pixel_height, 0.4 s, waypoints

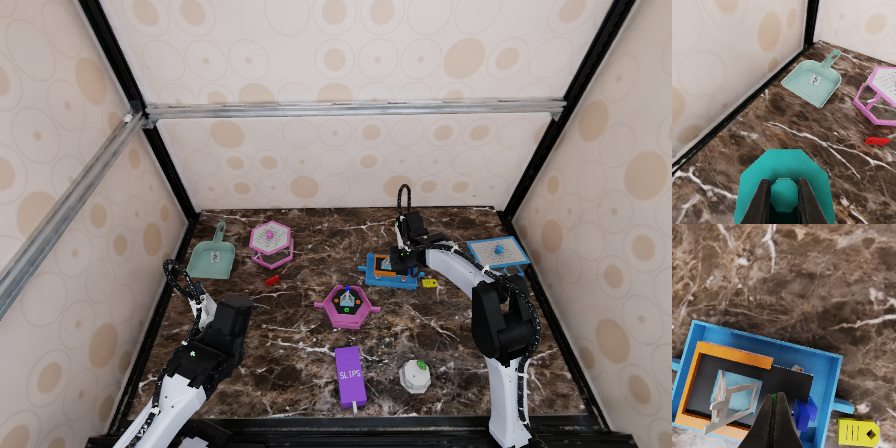R 190 835 613, -7 87 49, 99 1 12, 2. L -297 715 371, -51 50 69, 81 1 59, 18. Camera 907, -1 74 67, 100 1 0

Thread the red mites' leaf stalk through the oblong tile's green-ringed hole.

R400260066500501500498 L209315192500500500482
